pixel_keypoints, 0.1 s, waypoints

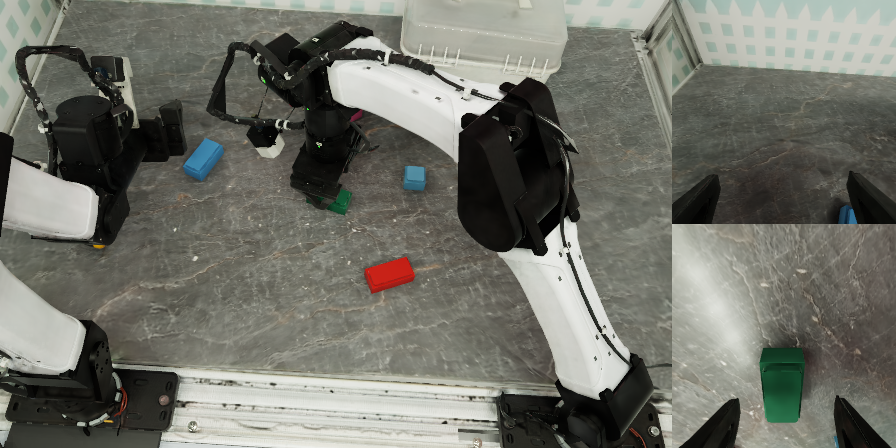R -12 -60 793, -1 50 87, 35 -81 47, 67. L -281 -168 784, 2 -66 75, 100 0 -3, 92. Camera 700, 3 -50 -87

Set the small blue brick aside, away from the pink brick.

R503327451491452454514377461 L284399500
